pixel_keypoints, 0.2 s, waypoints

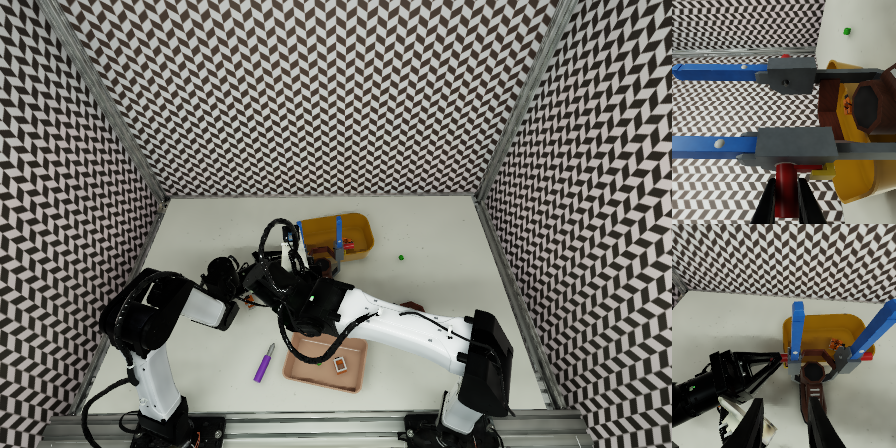R -86 78 734, -11 -39 91, 99 -11 8, 28. L -122 84 892, 82 -45 35, 0 62 79, 14. Camera 892, -1 -63 -77

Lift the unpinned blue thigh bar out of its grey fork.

R461600500452555500471551500 L413580497454550494454543507
